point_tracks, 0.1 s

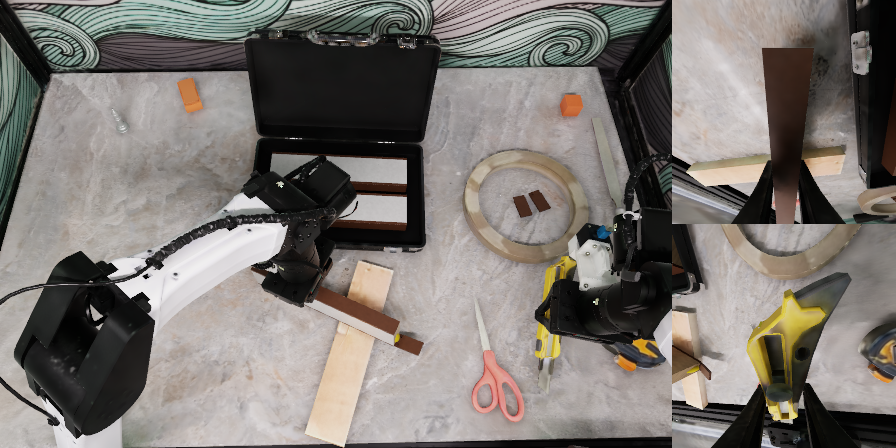R 305 129 753, -17 24 95, 97 21 12, 36. L -42 97 816, 10 48 87, 45 -80 39, 22. Camera 840, 0 -45 -89
0: (613.5, 308.6, 0.639)
1: (537.7, 313.0, 0.750)
2: (574.6, 320.6, 0.757)
10: (295.0, 253.7, 0.711)
11: (314.6, 276.8, 0.824)
12: (301.3, 300.4, 0.807)

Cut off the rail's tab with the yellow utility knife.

0: (611.2, 313.6, 0.631)
1: (536.4, 297.5, 0.742)
2: (548.2, 300.7, 0.748)
10: (294.2, 255.4, 0.714)
11: (309.5, 284.4, 0.823)
12: (303.2, 295.7, 0.815)
